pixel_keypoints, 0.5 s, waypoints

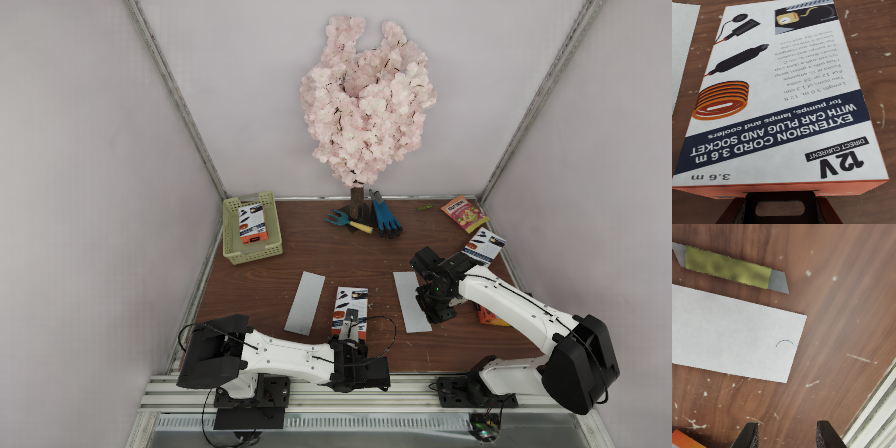R 267 261 784, 3 65 76, 31 72 -62, 35. L 35 328 770, 9 -3 100, 99 14 -9, 39. Camera 887, -2 -64 -77

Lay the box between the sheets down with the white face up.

R602607500588623497595646503 L510718521520685518503682517
